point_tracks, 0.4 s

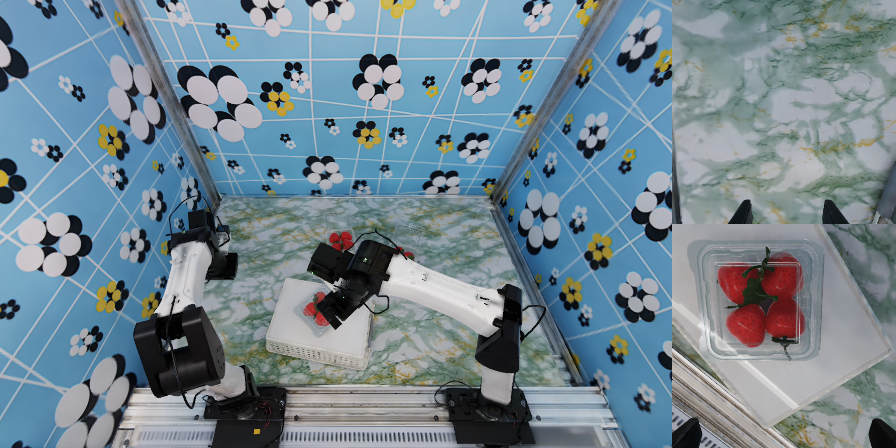R 20 198 714, -13 51 85, 72 -54 43, 93. L -316 142 833, -7 43 90, 100 1 8, 40. Camera 885, -1 -63 -77
0: (353.1, 289.3, 0.612)
1: (327.2, 320.7, 0.690)
2: (360.0, 290.3, 0.739)
10: (212.1, 260.5, 0.725)
11: (235.8, 273.7, 0.835)
12: (214.3, 273.8, 0.831)

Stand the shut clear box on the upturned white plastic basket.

done
